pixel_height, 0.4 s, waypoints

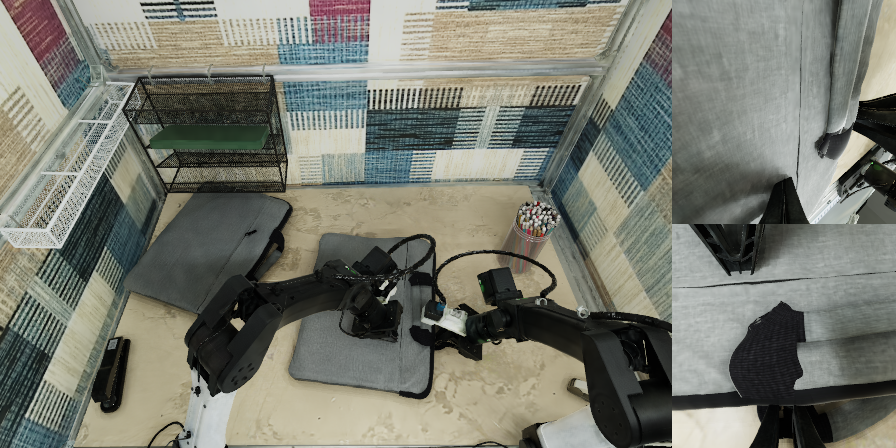R 207 852 377, -60 79 15, 25 0 97, 10. L 105 830 374, 52 84 -14, 83 -54 -16, 0. Camera 876, -2 77 64, 100 3 0

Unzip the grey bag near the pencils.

R441339025499503499490 L390339037499498506500
